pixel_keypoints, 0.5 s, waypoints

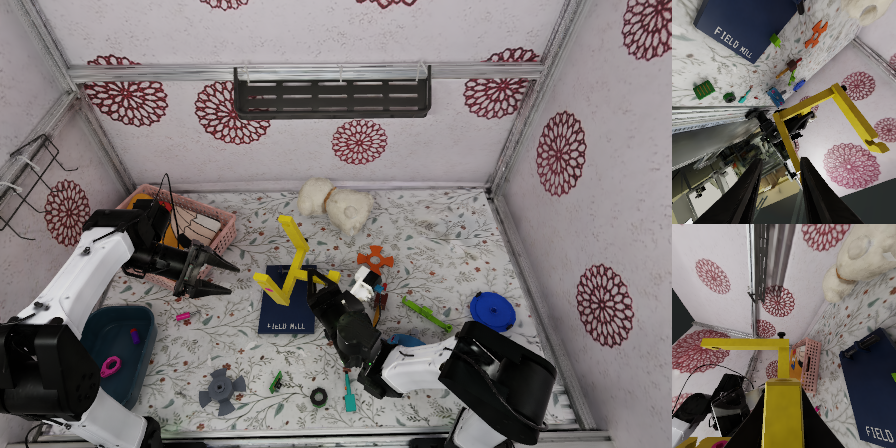R -45 112 807, -45 -70 56, 21 52 83, 16. L -211 109 757, 87 33 37, 36 -93 1, 39. Camera 900, 0 -65 -76

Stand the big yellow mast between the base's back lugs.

R504652500477576508480583492 L350550523415565505405602477
